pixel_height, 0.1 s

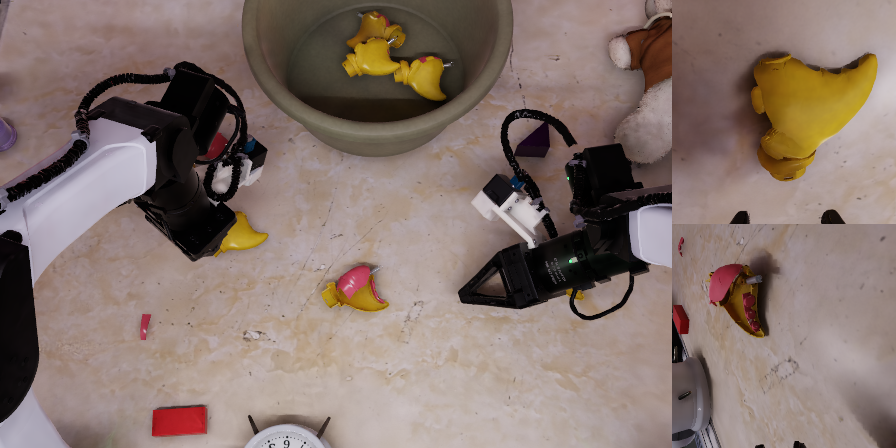R 126 801 249, -81 58 -12, 52 79 32, 14. L -196 800 322, 0 100 -1, 74 -1 -67, 35. Camera 850, -4 92 39, 100 4 0

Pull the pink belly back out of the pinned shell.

R473293049500500500499 L201239047500500500501
